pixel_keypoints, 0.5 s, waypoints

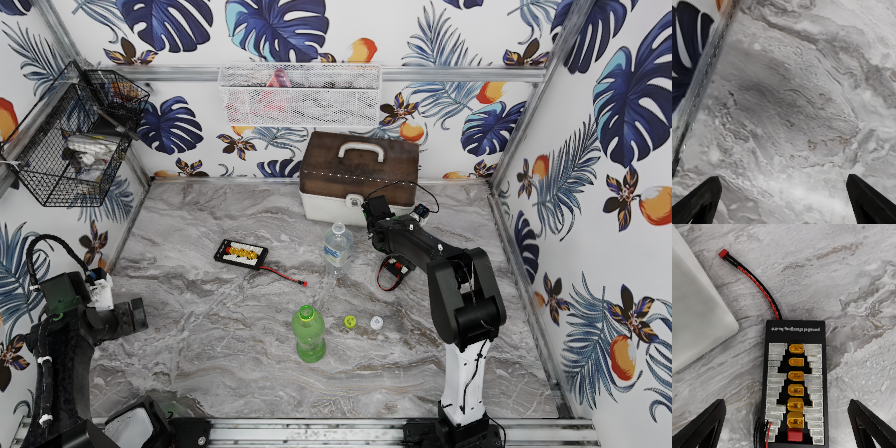R 185 62 992, 42 14 90, 71 57 -42, 91. L -476 216 816, -17 19 97, 94 -26 22, 92. Camera 885, 0 -62 -78

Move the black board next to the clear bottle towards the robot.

R557530497554517499589556491 L261652499313633499259659499
